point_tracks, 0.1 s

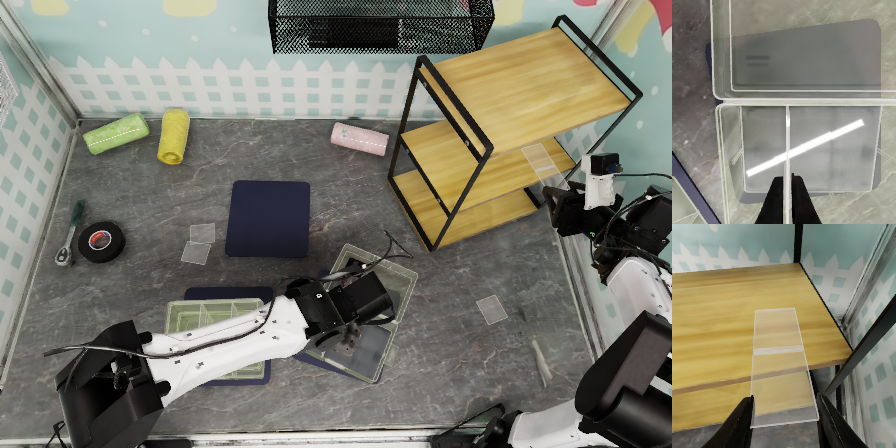R 418 -62 829, -23 -58 78, 97 -18 15, 44. L -3 184 800, 8 24 97, 91 38 -17, 7. Camera 863, 4 -47 -88
0: (605.4, 228.7, 0.735)
1: (544.8, 193.7, 0.824)
2: (575.8, 187.8, 0.834)
10: (328.2, 324.8, 0.684)
11: (341.3, 329.2, 0.798)
12: (327.8, 323.1, 0.803)

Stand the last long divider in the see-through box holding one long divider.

0: (605.5, 228.7, 0.735)
1: (555.6, 191.5, 0.828)
2: (565.3, 189.7, 0.831)
10: (329.1, 325.3, 0.688)
11: (339.9, 329.1, 0.803)
12: (329.8, 324.5, 0.806)
